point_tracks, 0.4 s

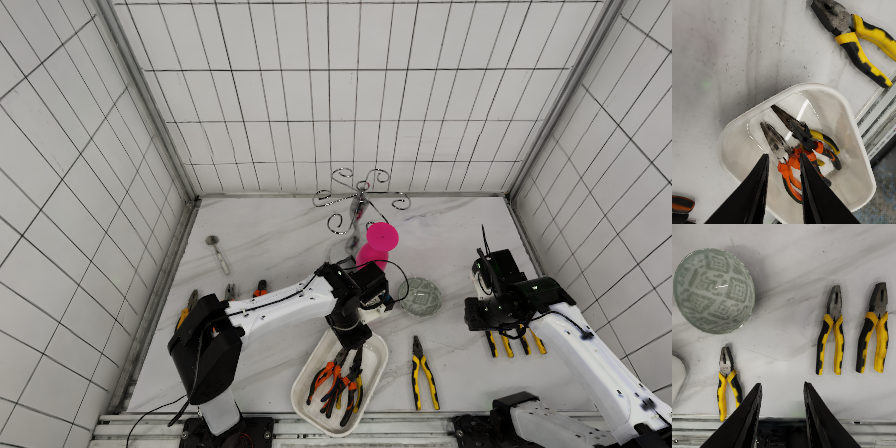R 328 220 791, 0 40 92, 100 -1 0, 39. L 40 272 798, 17 68 72, 48 58 -66, 29. Camera 884, -1 -65 -76
0: (499.6, 310.0, 0.681)
1: (464.3, 318.7, 0.791)
2: (489.9, 318.6, 0.791)
10: (345.3, 315.1, 0.712)
11: (358.4, 348.5, 0.782)
12: (347.6, 331.7, 0.814)

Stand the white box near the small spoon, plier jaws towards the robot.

0: (499.6, 310.0, 0.681)
1: (464.3, 318.7, 0.791)
2: (490.0, 318.6, 0.791)
10: (357.6, 308.0, 0.720)
11: (364.3, 347.1, 0.781)
12: (361.0, 326.7, 0.820)
